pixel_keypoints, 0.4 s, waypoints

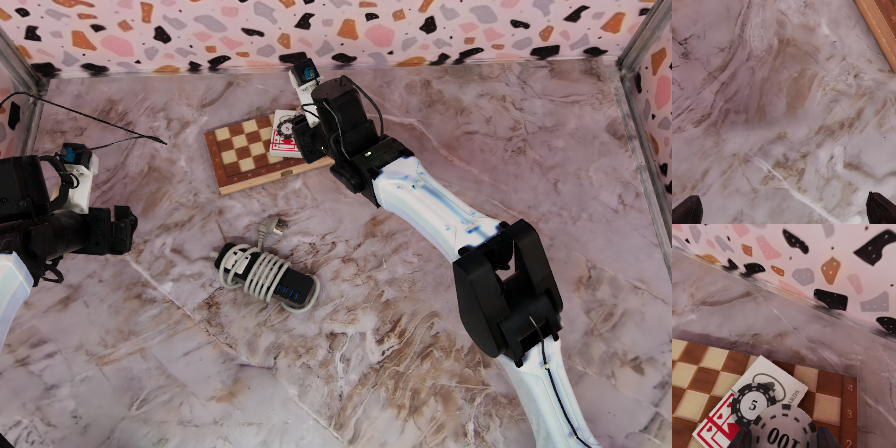R -47 -178 928, -42 -43 80, 86 -47 19, 38. L -355 -5 838, 7 -15 99, 100 7 -6, 90. Camera 877, -1 -42 -91

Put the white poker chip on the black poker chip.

R483366517442350517465331516 L222515500304499500231491500
